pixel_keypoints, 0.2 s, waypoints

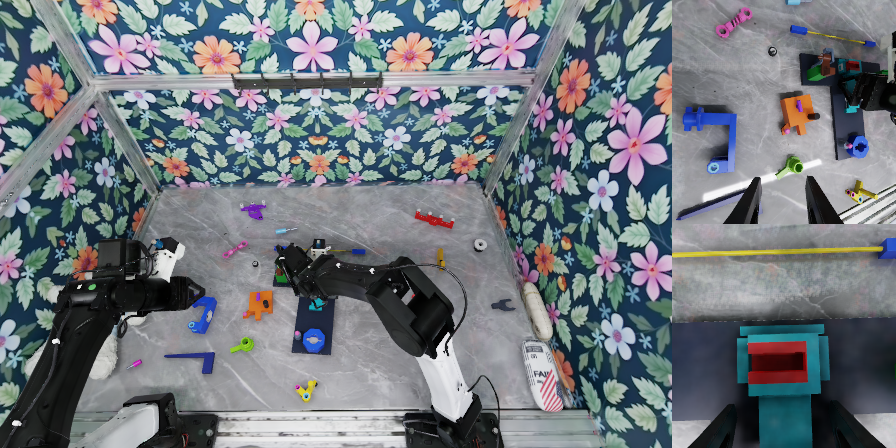R -45 166 963, 4 17 98, 100 5 -5, 66. L -314 152 778, 40 14 90, 91 -13 -39, 32. Camera 883, -1 -62 -78

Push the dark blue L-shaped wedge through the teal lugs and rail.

R478590489466586491500590490 L312608505367610504351608501
